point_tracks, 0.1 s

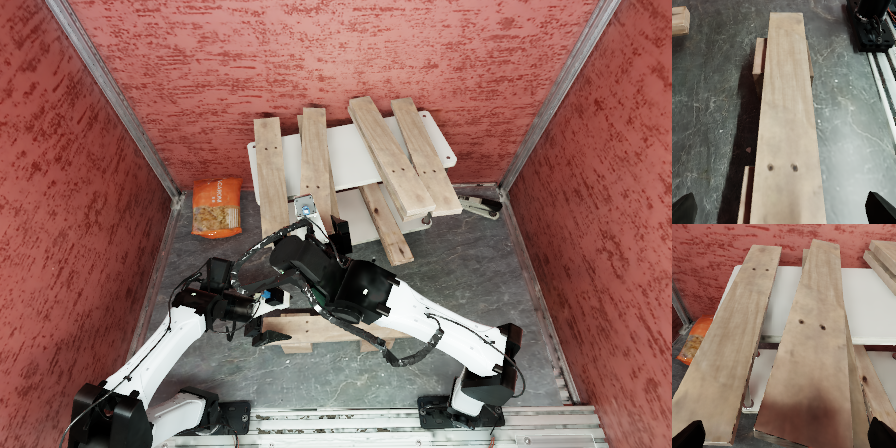R -52 7 706, -20 -55 81, 97 -23 8, 92. L -119 222 860, 84 28 46, 4 82 -57, 93. Camera 1005, -2 -56 -83
0: (319.3, 267.2, 0.609)
1: (281.4, 234.0, 0.702)
2: (337.1, 220.7, 0.710)
10: (237.5, 308.4, 0.805)
11: (285.1, 340.9, 0.828)
12: (287.1, 294.9, 0.892)

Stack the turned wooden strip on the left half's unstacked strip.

0: (316.1, 253.7, 0.612)
1: (284.7, 215.9, 0.706)
2: (342.1, 209.9, 0.709)
10: (237.5, 308.4, 0.805)
11: (285.2, 340.9, 0.828)
12: (287.2, 295.0, 0.892)
